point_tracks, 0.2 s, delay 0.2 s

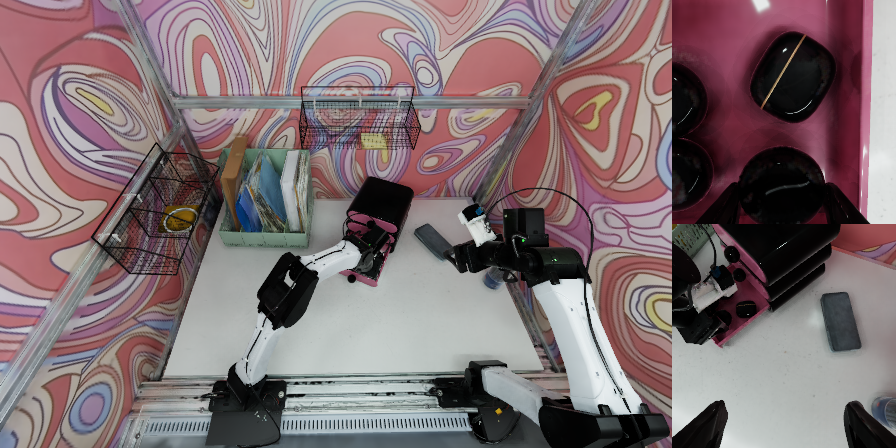R 323 66 712, -27 -1 96, 92 -30 25, 73. L 106 156 958, 18 35 92, 90 33 -30, 50. Camera 881, 0 -64 -77
0: (500.0, 254.8, 0.597)
1: (446.3, 255.4, 0.701)
2: (475.2, 243.7, 0.724)
10: (363.4, 261.1, 0.848)
11: (375.9, 272.6, 0.948)
12: (357.1, 265.0, 0.969)

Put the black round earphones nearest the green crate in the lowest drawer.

0: (500.0, 254.8, 0.597)
1: (446.2, 255.4, 0.701)
2: (475.3, 243.6, 0.724)
10: (364.6, 259.4, 0.848)
11: (378.4, 270.3, 0.949)
12: (356.2, 261.6, 0.972)
